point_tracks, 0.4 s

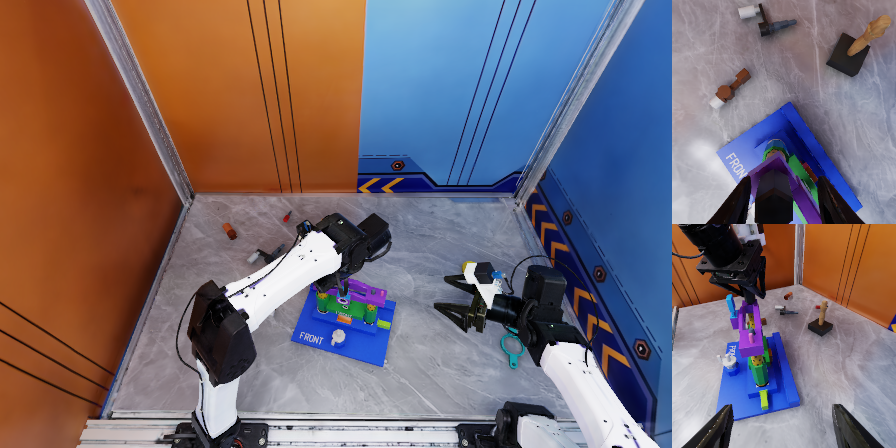R 238 150 753, -85 -18 49, 48 -66 58, 68. L -28 112 805, -27 26 92, 77 -51 37, 50. Camera 872, -1 -66 -75
0: (506.4, 310.4, 0.694)
1: (439.6, 309.8, 0.727)
2: (451.7, 278.2, 0.778)
10: (338.2, 264.2, 0.694)
11: (335.4, 264.0, 0.818)
12: (311.6, 281.0, 0.792)

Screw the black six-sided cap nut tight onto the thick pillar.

0: (506.3, 310.4, 0.694)
1: (439.6, 309.8, 0.728)
2: (451.5, 278.3, 0.778)
10: (338.2, 265.3, 0.694)
11: (333.2, 265.8, 0.818)
12: (309.5, 282.8, 0.788)
